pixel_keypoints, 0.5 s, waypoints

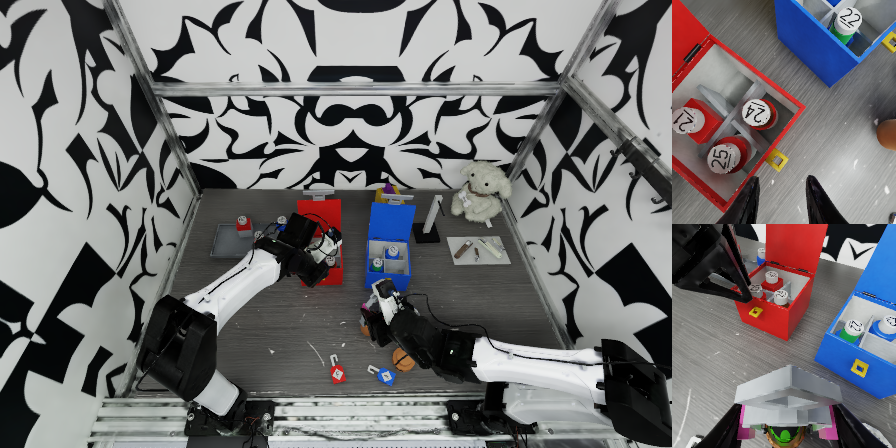R 95 202 799, -45 -30 84, 86 -39 32, 57. L -43 124 878, 36 27 89, 66 60 -45, 32. Camera 892, 1 -63 -78

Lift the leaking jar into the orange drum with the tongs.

R588625462544592472569575466 L464557500489576502479560498
